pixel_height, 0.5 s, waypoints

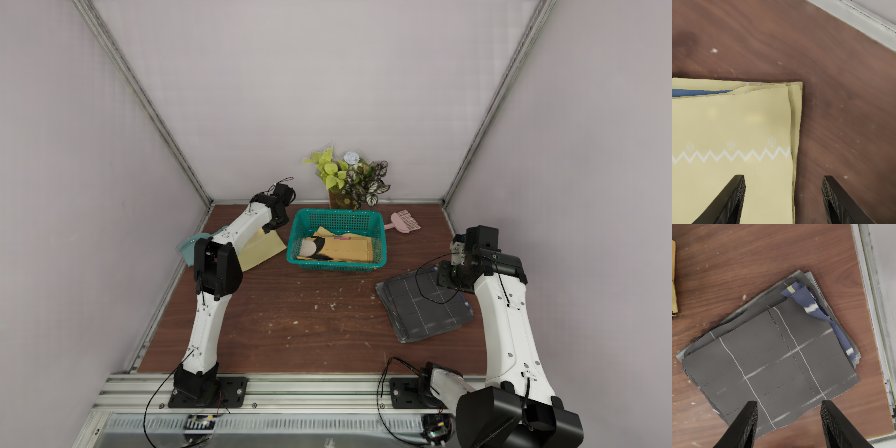R 319 619 306, 9 93 35, 97 0 -26, 45. L -273 713 606, -36 83 42, 81 5 58, 53. Camera 798, -1 76 65, 100 1 0

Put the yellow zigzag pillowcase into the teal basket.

R448280178501500500501 L272227044494506498501
